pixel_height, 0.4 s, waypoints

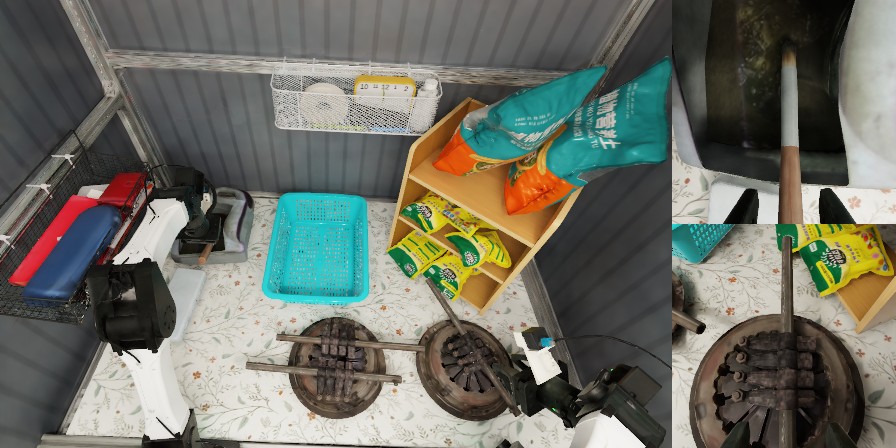R 358 709 209, -33 65 68, 91 4 41, 43. L -336 750 546, -13 94 31, 99 12 4, 35. Camera 871, 2 78 62, 100 -2 0

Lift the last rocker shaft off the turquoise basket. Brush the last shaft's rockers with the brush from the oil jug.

R508365161499500499501 L205237121500500500501
